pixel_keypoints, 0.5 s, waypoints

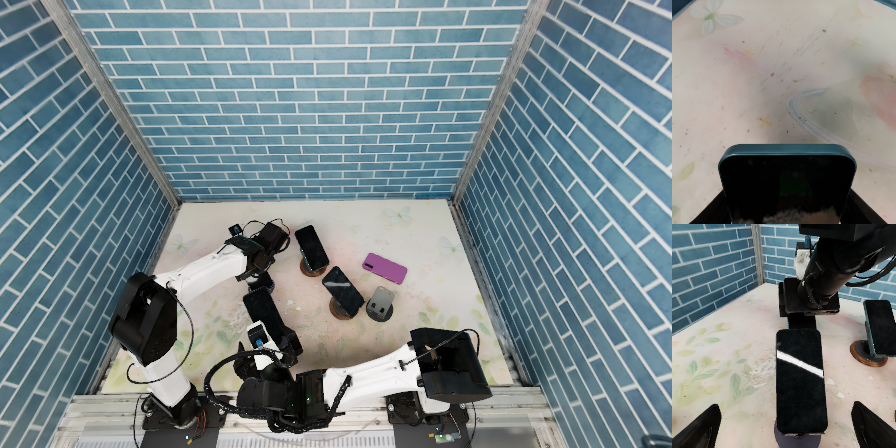R -174 264 688, -47 -46 75, 87 -39 30, 93. L -270 116 911, -42 11 90, 79 -45 42, 71. Camera 884, -1 -65 -76

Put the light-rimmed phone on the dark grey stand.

R443733500402687499450649502 L420556501427546499403566505
